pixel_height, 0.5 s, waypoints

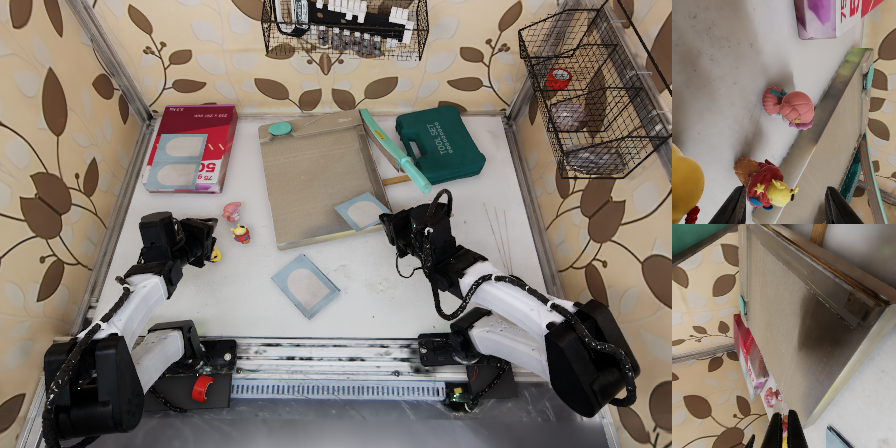R 96 780 460, -47 47 75, 23 88 -40, 1. L -314 821 455, 23 62 75, 21 -79 58, 44. Camera 919, -2 87 50, 100 2 0

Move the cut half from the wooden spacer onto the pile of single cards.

R327260146487470494499 L179203082537476491501
